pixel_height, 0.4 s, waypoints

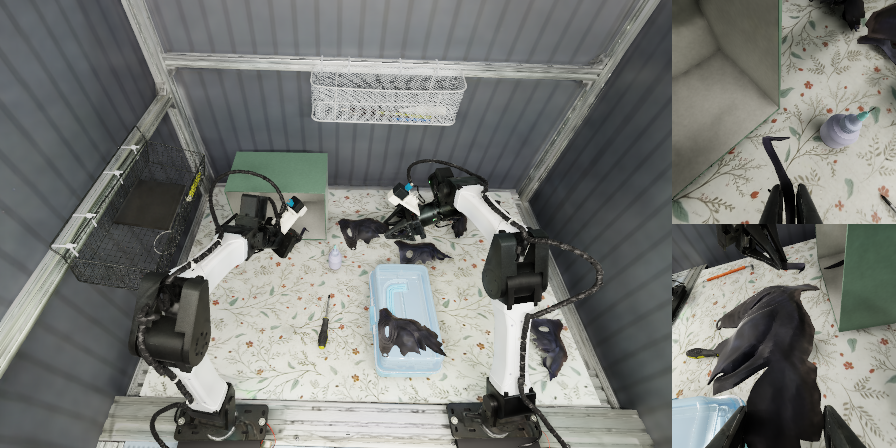R 148 707 549, -88 47 -7, 5 24 97, 46. L -105 737 540, 53 68 50, 71 -3 -70, 7. Camera 877, 1 78 62, 100 -1 0

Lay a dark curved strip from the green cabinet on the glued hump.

R388229170500500500489 L333225229499560486497
